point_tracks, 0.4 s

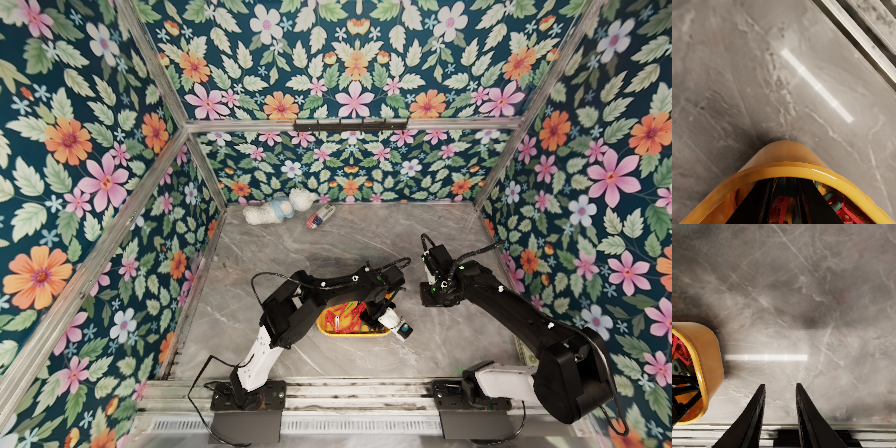R 292 236 834, 1 47 88, 100 -1 -1, 31. L 147 328 859, 27 78 57, -71 55 -43, 20. Camera 904, -1 -63 -77
0: (443.6, 290.2, 0.728)
1: (422.2, 300.3, 0.834)
2: (438.9, 300.2, 0.833)
10: (375.3, 304.0, 0.791)
11: (378.2, 331.7, 0.851)
12: (386.3, 322.6, 0.868)

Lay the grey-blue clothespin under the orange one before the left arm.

0: (443.7, 290.3, 0.728)
1: (422.5, 300.3, 0.834)
2: (438.7, 300.2, 0.833)
10: (372.6, 296.6, 0.728)
11: (382.1, 321.7, 0.796)
12: (388.6, 314.1, 0.805)
